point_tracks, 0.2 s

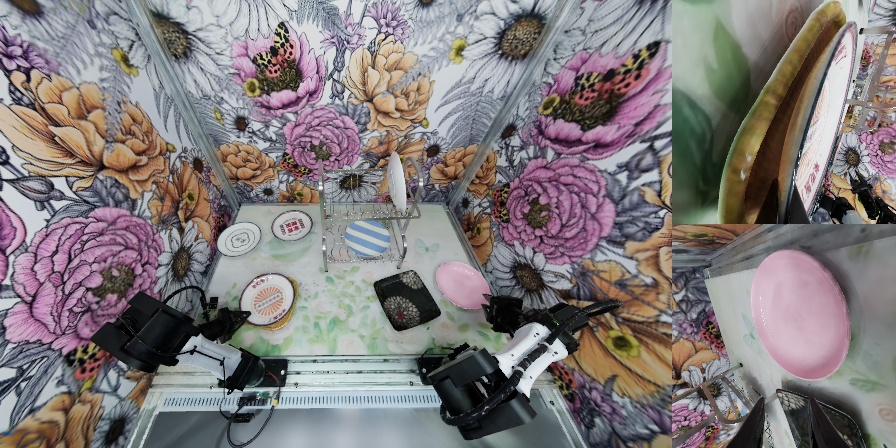R 482 247 662, 3 -10 99, -10 99 10, 31. L -312 320 724, 64 -8 77, 37 -84 -40, 6. Camera 796, 0 -65 -76
0: (518.2, 322.6, 0.542)
1: (487.9, 293.7, 0.659)
2: (485.3, 308.7, 0.664)
10: (208.8, 331.8, 0.632)
11: (247.6, 312.9, 0.719)
12: (246.1, 317.8, 0.729)

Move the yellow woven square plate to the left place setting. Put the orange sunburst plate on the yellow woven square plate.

0: (518.9, 323.2, 0.541)
1: (488.9, 294.9, 0.658)
2: (486.8, 310.2, 0.662)
10: (208.8, 331.9, 0.633)
11: (247.4, 313.5, 0.720)
12: (246.3, 317.3, 0.728)
